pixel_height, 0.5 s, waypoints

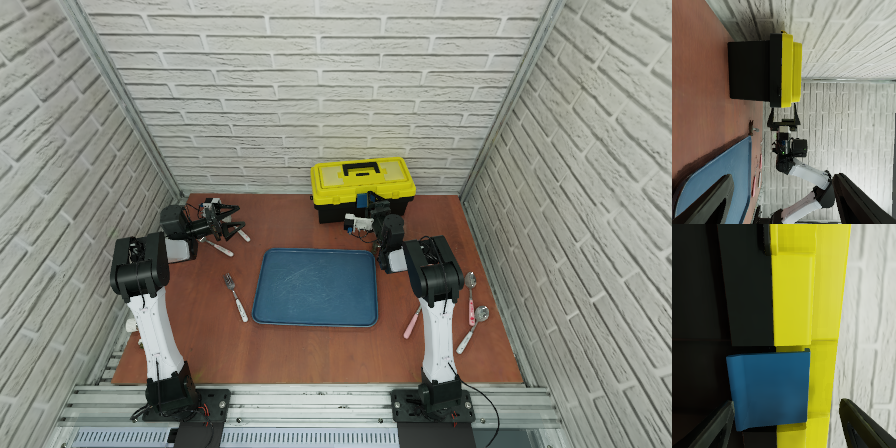R 120 755 696, -28 0 96, 1 -100 0, 78. L -314 758 632, 91 0 41, -1 -100 2, 70. Camera 895, 1 78 62, 100 -1 0

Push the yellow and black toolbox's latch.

R370204129498502498422 L238217137500500500502
